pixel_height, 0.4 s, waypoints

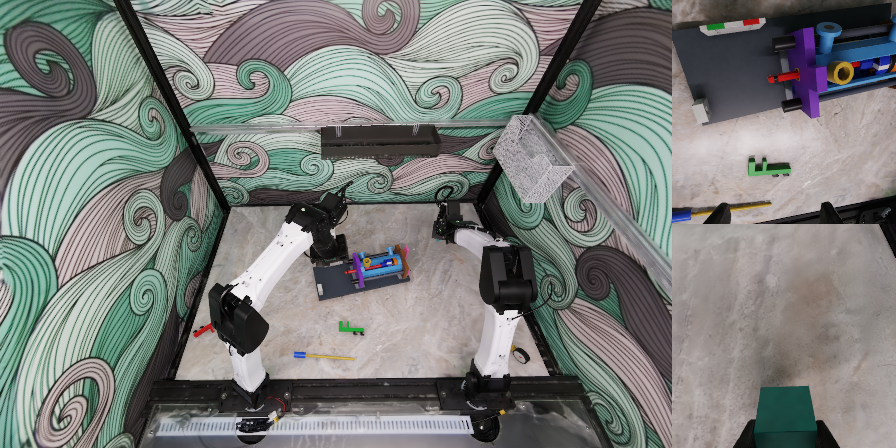R 406 834 645, 29 77 57, 94 -13 -30, 30. L -14 682 425, 25 96 14, 96 -26 7, 51. Camera 905, -2 77 64, 100 2 0

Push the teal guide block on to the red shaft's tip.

R446226141503477461470 L352259254495504458499
